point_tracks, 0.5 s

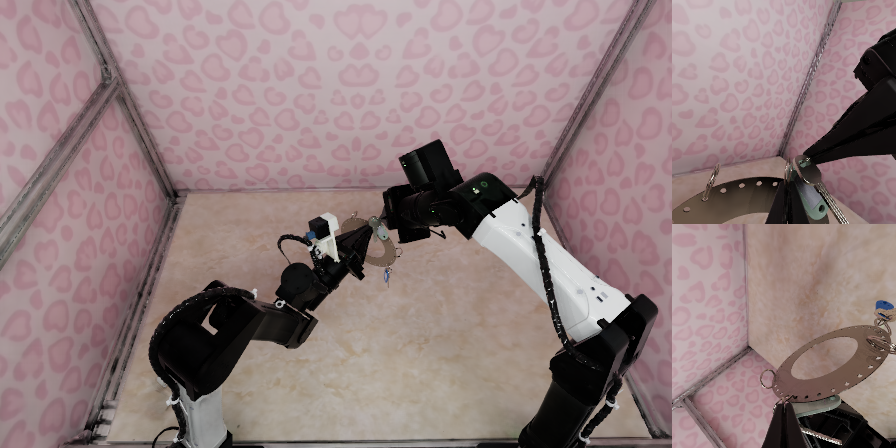R 99 -12 771, -40 10 91, 20 98 -2, 1. L 64 13 792, 67 -72 18, 57 34 -75, 2. Camera 879, -1 -64 -77
0: (422.2, 210.1, 0.661)
1: (384.7, 212.8, 0.771)
2: (386.9, 223.3, 0.771)
10: (328.0, 274.2, 0.770)
11: (371.1, 232.3, 0.784)
12: (364.2, 228.5, 0.800)

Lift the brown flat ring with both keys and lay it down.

0: (428.7, 195.7, 0.658)
1: (390.7, 204.1, 0.768)
2: (392.2, 214.0, 0.766)
10: (339.3, 267.9, 0.770)
11: (379.2, 223.1, 0.781)
12: (372.7, 219.9, 0.796)
